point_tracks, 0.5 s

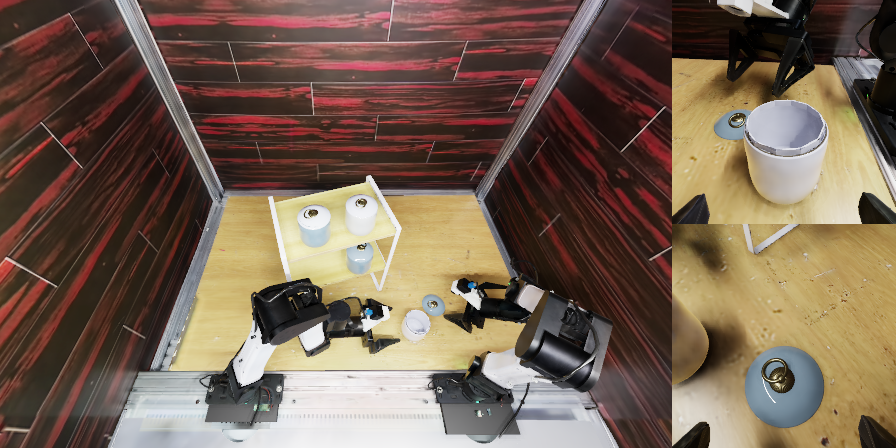R 356 246 846, -66 12 74, 49 -68 55, 85. L 160 289 794, 98 2 18, 10 77 -62, 85. Camera 876, 0 -62 -78
0: (494.9, 308.7, 0.757)
1: (447.5, 319.1, 0.817)
2: (456.6, 290.4, 0.874)
10: (351.1, 326.3, 0.773)
11: (396.1, 343.3, 0.761)
12: (387.8, 306.7, 0.827)

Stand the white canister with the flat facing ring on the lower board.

0: (475.3, 306.3, 0.794)
1: (431.4, 316.7, 0.854)
2: (441.2, 288.9, 0.912)
10: (369.4, 325.0, 0.801)
11: (413.1, 342.9, 0.784)
12: (404.8, 306.8, 0.851)
